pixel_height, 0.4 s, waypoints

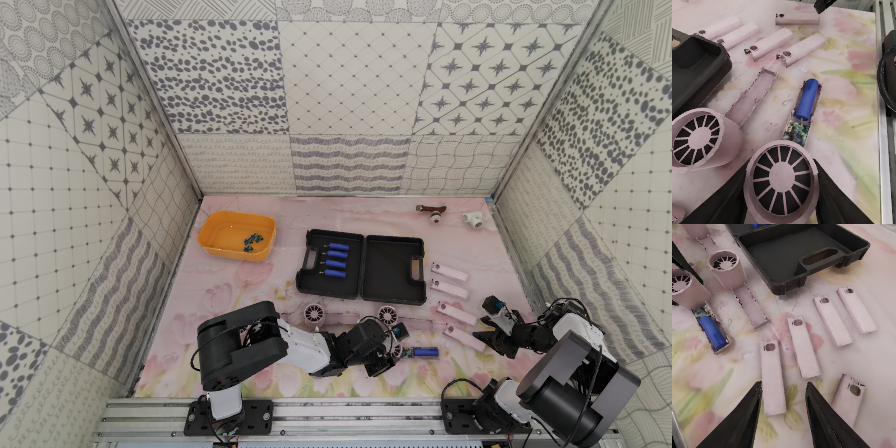R 397 811 312, -53 72 44, 62 -3 78, 43. L 152 853 270, 71 65 26, 34 0 -94, 58. Camera 886, 1 77 64, 100 -1 0

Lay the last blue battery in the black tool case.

R446342075498437504501 L390349033500500500483
